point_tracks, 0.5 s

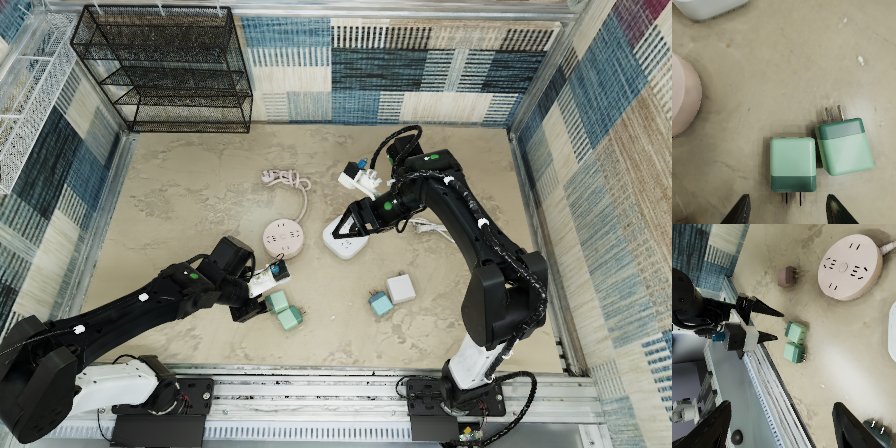R 22 15 819, -77 44 46, 49 -7 87, 67. L -162 164 908, 41 27 87, 37 82 -43, 50. Camera 938, 1 -48 -88
0: (396.9, 203.5, 0.763)
1: (336.5, 233.5, 0.781)
2: (356.5, 229.6, 0.857)
10: (229.1, 290.6, 0.803)
11: (268.2, 311.9, 0.893)
12: (258.9, 283.7, 0.923)

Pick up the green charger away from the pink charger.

0: (396.9, 203.6, 0.763)
1: (336.5, 233.5, 0.781)
2: (356.5, 229.6, 0.857)
10: (239.3, 295.8, 0.837)
11: (274.9, 316.9, 0.926)
12: (265.4, 289.8, 0.957)
